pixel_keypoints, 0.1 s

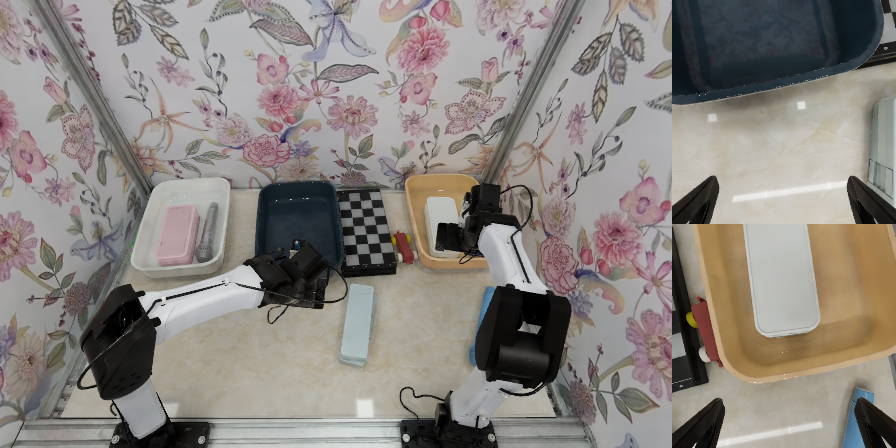R 316 52 917, 8 19 98, 98 14 -10, 93. L -91 166 872, 6 22 97, 99 8 -8, 93. Camera 888, 1 -64 -77

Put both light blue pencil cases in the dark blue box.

R636519500599525500647535500 L471606497502612498454604497
